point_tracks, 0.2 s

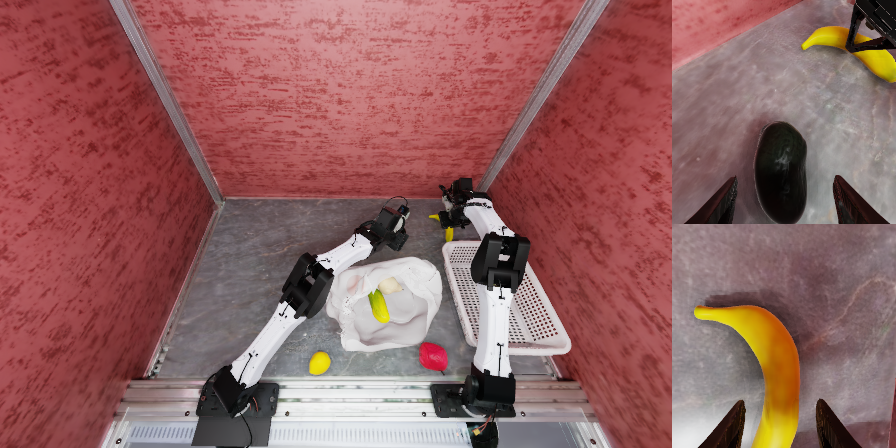R 458 -1 986, 19 30 94, 97 -19 -14, 47. L 228 35 923, 55 -5 83, 72 53 -44, 65. Camera 799, 1 -63 -77
0: (457.8, 213.7, 0.874)
1: (441.0, 225.3, 0.991)
2: (458.2, 222.2, 0.982)
10: (384.3, 236.2, 0.823)
11: (406.1, 239.6, 0.904)
12: (387.3, 227.2, 0.942)

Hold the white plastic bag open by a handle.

0: (470.0, 205.9, 0.804)
1: (450.0, 219.6, 0.920)
2: (468.3, 215.3, 0.913)
10: (379.1, 232.7, 0.786)
11: (402.3, 236.6, 0.867)
12: (382.3, 224.5, 0.906)
